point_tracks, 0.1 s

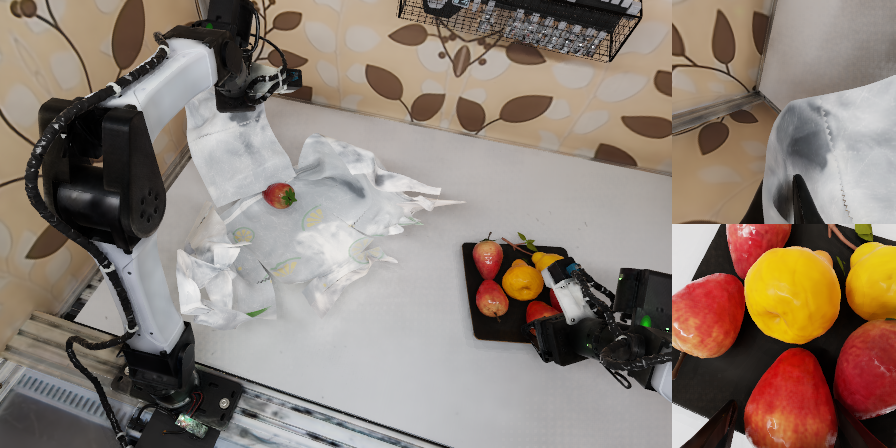R 348 168 715, -18 5 98, 96 -21 19, 65. L -181 -250 813, -9 -9 99, 7 99 9, 13. Camera 710, 0 -60 -80
0: (603.5, 341.0, 0.597)
1: (523.6, 332.2, 0.707)
2: (568.2, 319.2, 0.723)
10: (230.6, 75.2, 0.694)
11: (240.8, 100.3, 0.815)
12: (239.3, 82.6, 0.812)

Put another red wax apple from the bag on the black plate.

0: (622.3, 331.5, 0.557)
1: (534.0, 325.3, 0.666)
2: (581.0, 313.0, 0.683)
10: (232.9, 69.9, 0.673)
11: (242.7, 95.1, 0.793)
12: (241.6, 80.8, 0.791)
